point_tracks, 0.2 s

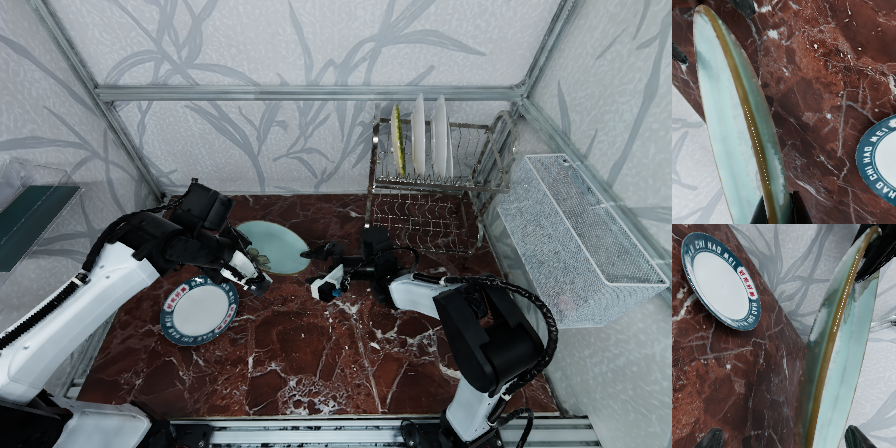R -67 105 733, -97 2 25, -11 -93 -34, 68. L -195 78 662, 25 24 94, -60 80 -5, 7. Camera 799, 0 -64 -77
0: (357.2, 268.3, 0.703)
1: (310.6, 283.3, 0.748)
2: (305.6, 251.1, 0.718)
10: (211.5, 251.0, 0.550)
11: (242.6, 264.9, 0.662)
12: (250.2, 254.8, 0.663)

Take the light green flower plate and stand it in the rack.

0: (353.7, 267.0, 0.703)
1: (307.1, 280.8, 0.749)
2: (302.4, 248.9, 0.716)
10: (211.4, 251.0, 0.550)
11: (243.6, 263.5, 0.662)
12: (249.2, 256.1, 0.663)
